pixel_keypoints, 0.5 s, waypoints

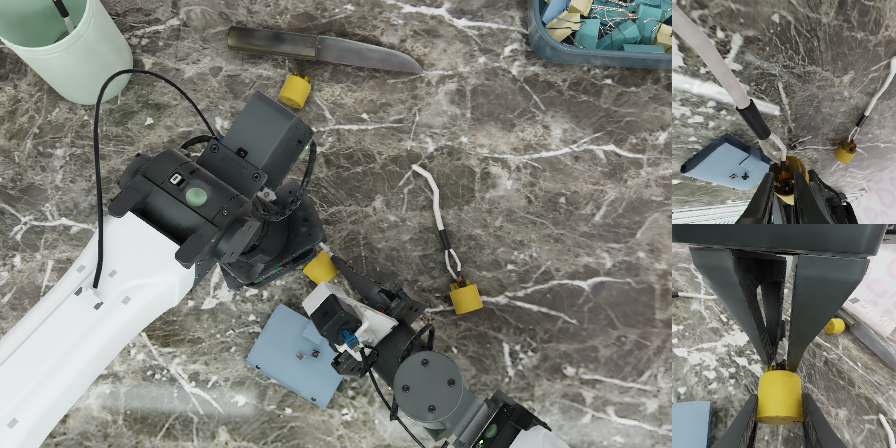R -7 56 684, -62 -64 44, 67 -73 -11, 31. L -36 29 673, 34 21 92, 85 -49 -21, 17. Camera 768, 2 -16 -99

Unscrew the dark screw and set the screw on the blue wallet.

R570706501488590497500570502 L409505496474534498457548494
